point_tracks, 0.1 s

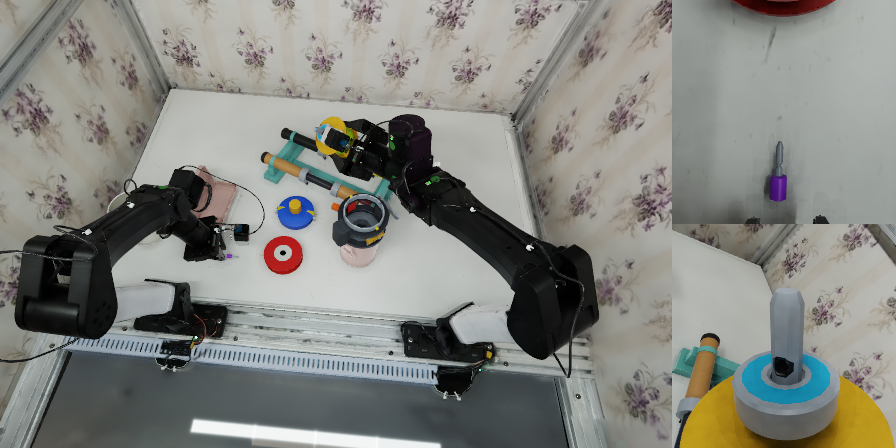R 8 -174 744, -69 -47 55, 41 -88 -23, 60. L -281 69 877, 28 47 84, 4 87 -50, 22. Camera 839, 2 -50 -87
0: (384.3, 161.8, 0.677)
1: (332.2, 157.8, 0.753)
2: (348.2, 121.8, 0.734)
10: (190.7, 229.9, 0.776)
11: (219.9, 260.3, 0.866)
12: (221.9, 244.7, 0.887)

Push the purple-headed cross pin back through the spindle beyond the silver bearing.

0: (384.3, 161.8, 0.677)
1: (332.9, 156.2, 0.752)
2: (347.4, 123.4, 0.735)
10: (195.2, 231.1, 0.790)
11: (223.6, 260.8, 0.880)
12: (225.3, 245.4, 0.901)
